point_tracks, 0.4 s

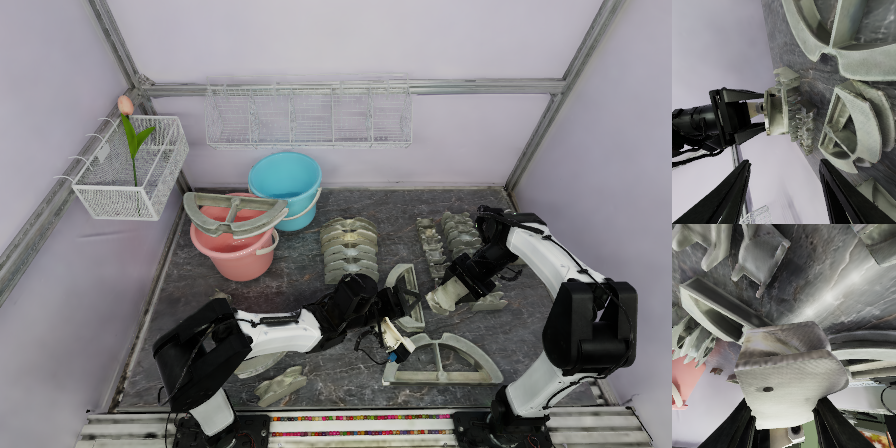R 279 167 828, -47 65 60, 59 74 -34, 50. L 166 182 786, 85 -4 53, -44 50 75, 66. Camera 864, 0 -64 -77
0: (486.3, 264.2, 0.756)
1: (440.3, 281.1, 0.840)
2: (460.5, 304.3, 0.817)
10: (366.0, 312.0, 0.722)
11: (396.9, 308.5, 0.818)
12: (419.1, 296.3, 0.753)

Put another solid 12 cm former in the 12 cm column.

0: (480.2, 265.5, 0.750)
1: (438.1, 287.7, 0.825)
2: (446.1, 297.8, 0.816)
10: (365.9, 312.0, 0.722)
11: (396.7, 308.5, 0.818)
12: (419.1, 296.3, 0.753)
